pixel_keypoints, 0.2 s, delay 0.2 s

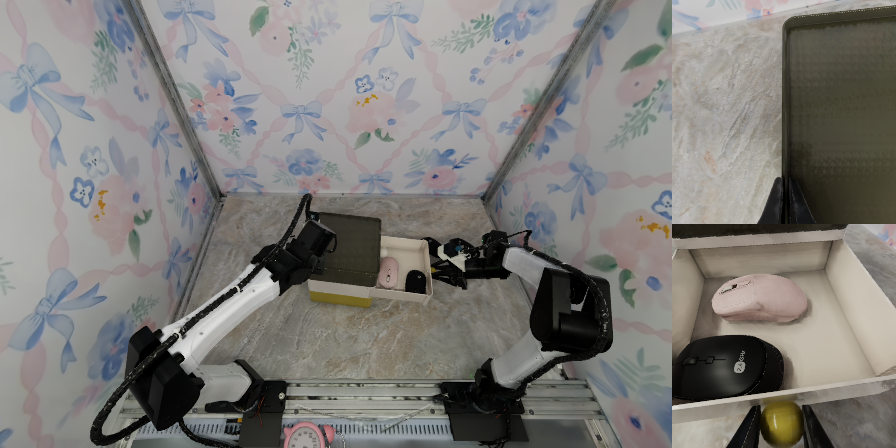R 300 145 853, -83 16 54, 26 -75 61, 29. L -75 78 758, -1 -7 100, 98 18 2, 5. Camera 859, 1 -64 -77

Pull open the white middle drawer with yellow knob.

R641569496598581501598565495 L468556500476544500470542501
